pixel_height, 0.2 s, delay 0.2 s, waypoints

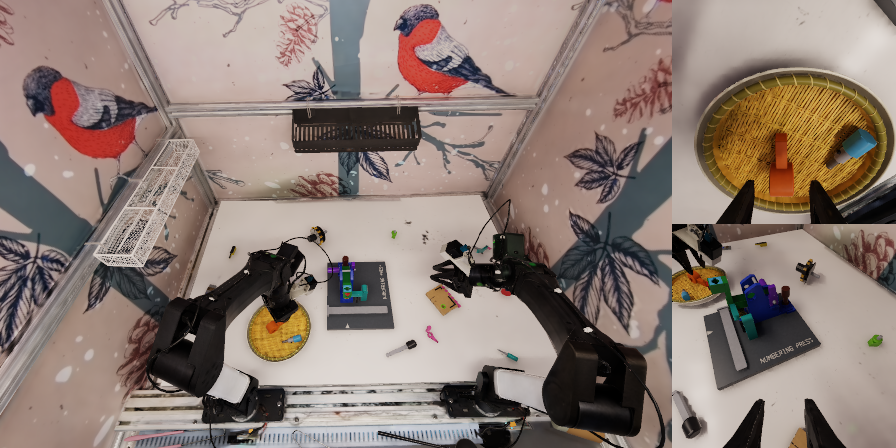R 265 704 404, -77 52 36, 42 0 91, 25. L -167 806 334, -5 100 -4, 59 0 -81, 37. Camera 883, -1 77 64, 100 1 0

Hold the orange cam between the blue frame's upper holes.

R436273180499500500501 L285316053501500500499
